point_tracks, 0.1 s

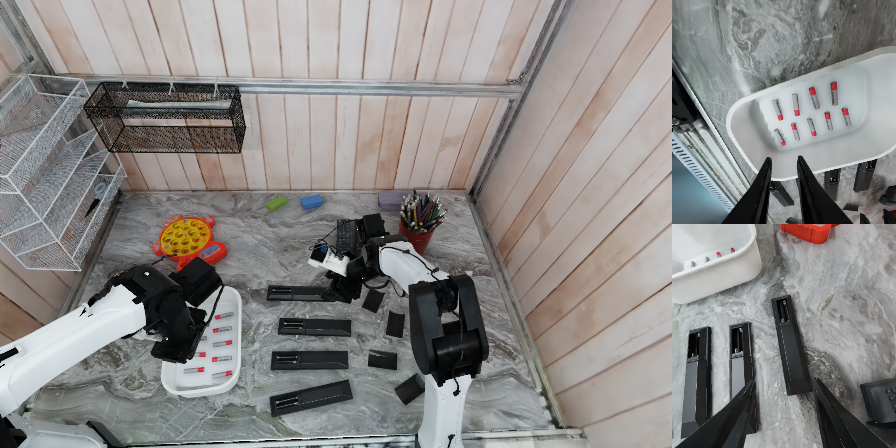R -20 152 919, -69 41 60, 19 -69 70, 60. L -298 254 765, -8 62 78, 18 -76 62, 27. Camera 879, 3 -64 -77
0: (363.5, 269.3, 0.847)
1: (324.2, 299.5, 0.891)
2: (331.0, 273.2, 0.947)
10: (175.1, 324.6, 0.671)
11: (194.8, 337.6, 0.779)
12: (185.0, 360.0, 0.750)

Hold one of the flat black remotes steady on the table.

0: (363.2, 269.0, 0.861)
1: (323.3, 299.1, 0.899)
2: (327.0, 271.9, 0.952)
10: (173.7, 325.9, 0.671)
11: (191.9, 339.8, 0.778)
12: (182.0, 362.0, 0.748)
